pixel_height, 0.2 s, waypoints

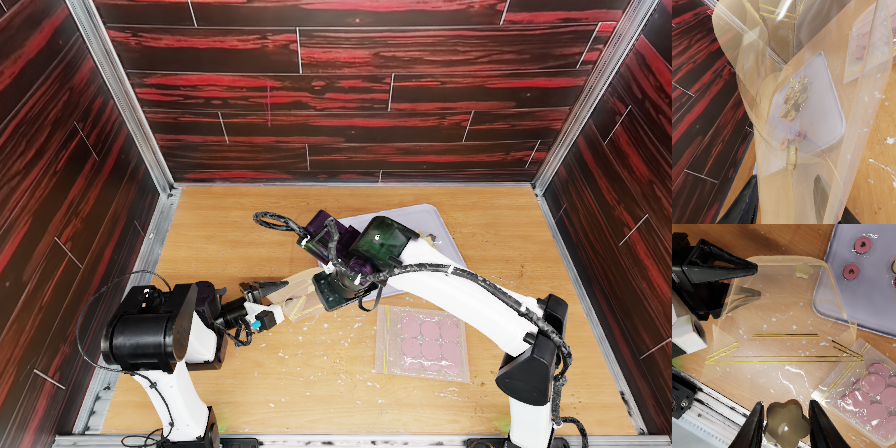R -3 668 365, -23 94 24, 87 9 48, 29. L -114 792 436, 87 10 48, 25 76 -60, 37. Camera 899, 0 78 63, 100 0 0

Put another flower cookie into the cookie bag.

R325294189499499500497 L285293108500499500496
